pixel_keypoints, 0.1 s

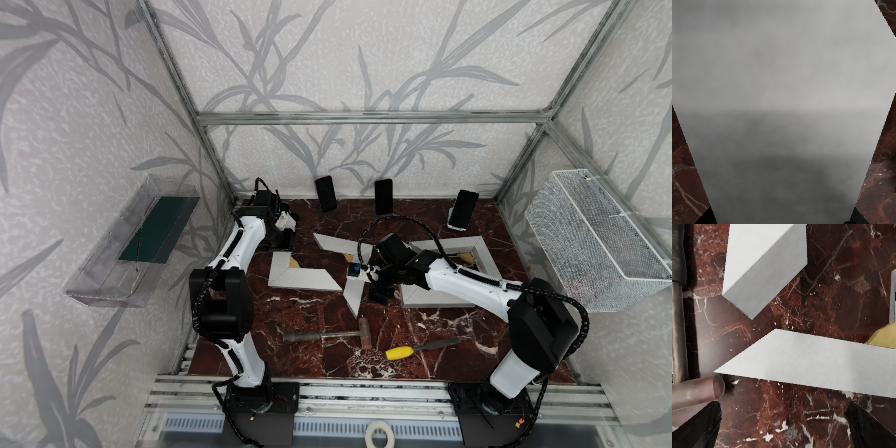R 94 189 842, -51 41 76, 12 -84 53, 83. L -170 77 908, 17 38 91, 98 1 -19, 59. Camera 892, -3 -62 -79

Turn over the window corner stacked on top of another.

R548572503534618518526564506 L435529553451558538433558524
